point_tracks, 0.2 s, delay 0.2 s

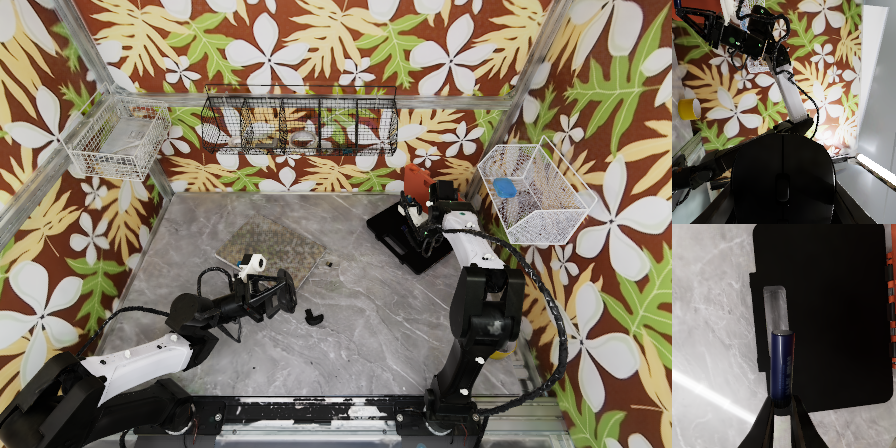R 231 45 933, -17 28 94, 85 -44 28, 12. L -107 136 671, 94 -34 -5, -25 -58 -78, 57. Camera 882, 1 -63 -78
0: (433.3, 228.5, 0.819)
1: (410.2, 241.9, 0.928)
2: (418.8, 237.0, 0.937)
10: (232.8, 306.8, 0.677)
11: (278.2, 280.3, 0.642)
12: (291.7, 295.6, 0.701)

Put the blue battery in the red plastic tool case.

0: (436.8, 227.6, 0.858)
1: (421.8, 241.0, 0.971)
2: (428.0, 236.0, 0.976)
10: (232.8, 306.8, 0.677)
11: (280.7, 283.1, 0.652)
12: (289.5, 293.2, 0.691)
